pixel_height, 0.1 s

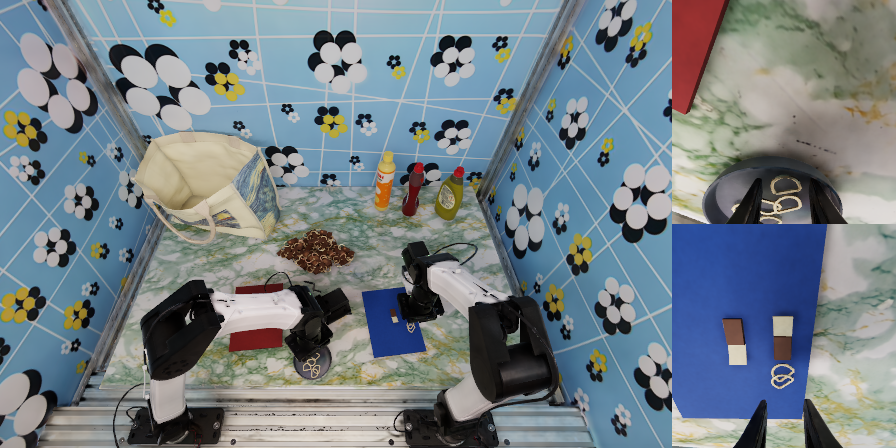R 198 834 360, 0 100 -2, 99 0 12, 25. L -72 870 293, -1 100 -1, 79 1 62, 34. Camera 886, -1 77 63, 100 1 0

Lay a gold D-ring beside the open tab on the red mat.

R414317055501500501499 L311350015500500500501
